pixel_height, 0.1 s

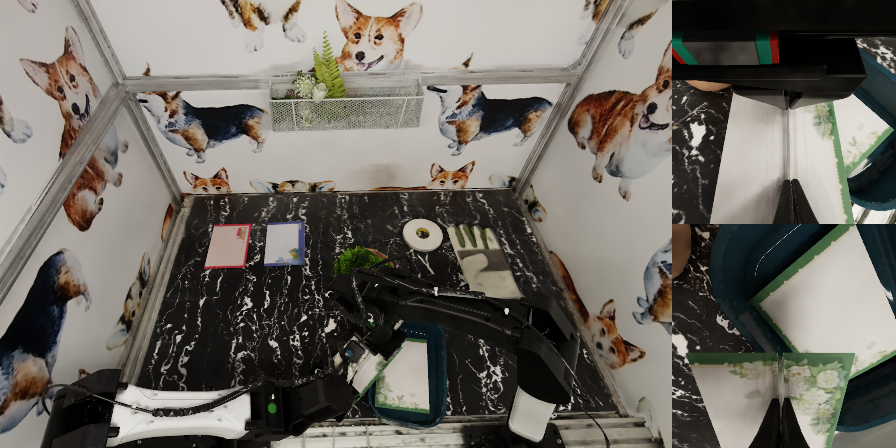R 82 781 300, 3 100 0, 72 -2 -70, 2. L 27 782 242, 54 62 56, 72 -1 -69, 2. Camera 894, 0 77 64, 100 1 0

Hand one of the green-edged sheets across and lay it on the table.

R375347114498501503498 L350376108499500503498
